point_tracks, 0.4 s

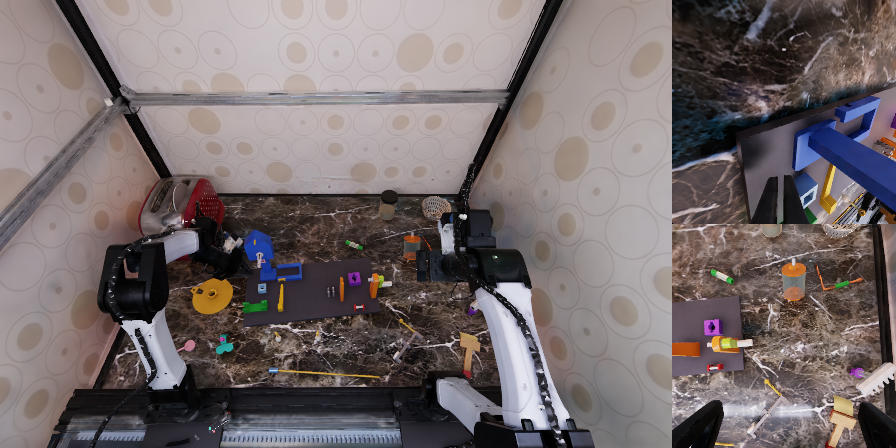R 249 101 718, -1 14 99, 100 0 1, 95. L -282 156 962, 58 45 68, 80 -45 -39, 6. Camera 885, 0 -64 -77
0: (460.9, 265.9, 0.599)
1: (415.9, 266.1, 0.718)
2: (463.9, 266.1, 0.718)
10: (216.0, 258.7, 0.880)
11: (250.7, 271.0, 0.957)
12: (245.1, 274.2, 0.967)

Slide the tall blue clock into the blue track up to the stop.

0: (460.8, 266.0, 0.599)
1: (415.9, 266.3, 0.718)
2: (463.9, 266.3, 0.719)
10: (220.1, 259.7, 0.894)
11: (255.3, 271.3, 0.966)
12: (250.2, 274.5, 0.977)
